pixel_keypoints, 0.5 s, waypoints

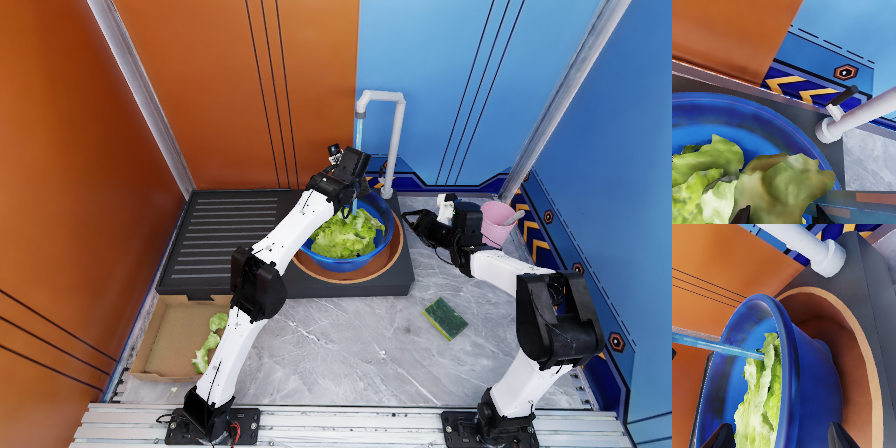R 210 -8 914, -57 -33 76, 58 50 65, 51. L 44 -109 915, 15 -19 97, 92 -33 -20, 31. Camera 860, 0 -65 -76

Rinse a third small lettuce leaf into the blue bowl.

R608518500567485497580506503 L513446496527435494513442495
